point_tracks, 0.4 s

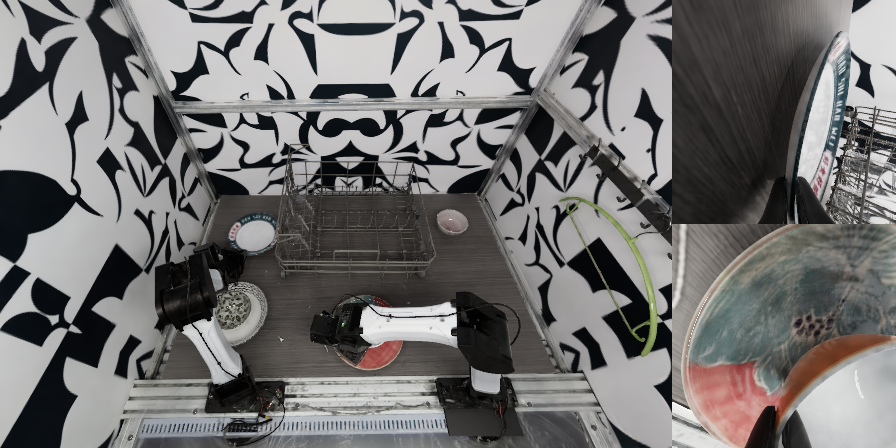R 65 333 796, 15 45 88, 56 -77 30, 4. L -331 106 1021, 22 -30 93, 13 -93 -34, 5. Camera 885, 0 -63 -78
0: (355.1, 338.9, 0.690)
1: (356.7, 346.6, 0.792)
2: (361.3, 339.0, 0.799)
10: (224.1, 268.6, 0.910)
11: (243.9, 250.5, 1.017)
12: (243.7, 256.7, 1.025)

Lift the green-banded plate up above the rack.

0: (355.1, 338.9, 0.692)
1: (356.4, 346.3, 0.795)
2: (360.2, 339.9, 0.801)
10: (221.9, 266.3, 0.890)
11: (242.5, 249.5, 0.999)
12: (242.4, 254.7, 1.005)
